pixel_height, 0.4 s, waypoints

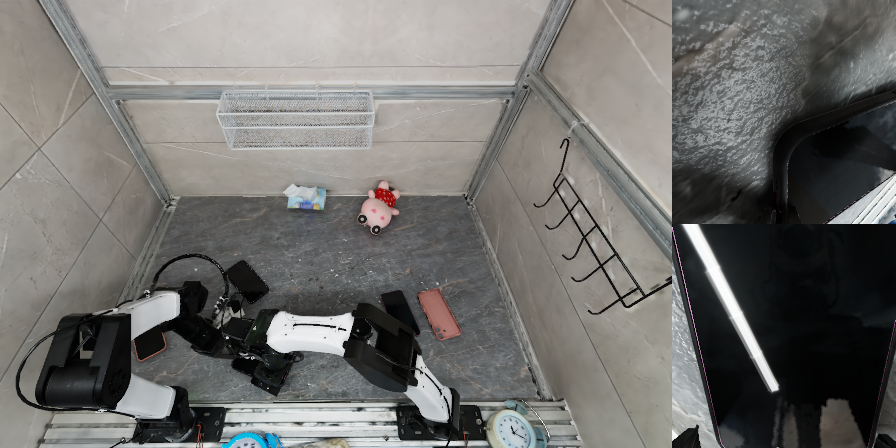R -137 862 228, -1 100 -5, 39 5 92, 80. L -274 870 271, 53 82 -21, 77 -57 -29, 6. Camera 888, 0 77 64, 100 0 0

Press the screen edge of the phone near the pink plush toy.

R281371026500500500499 L233352023501502503511
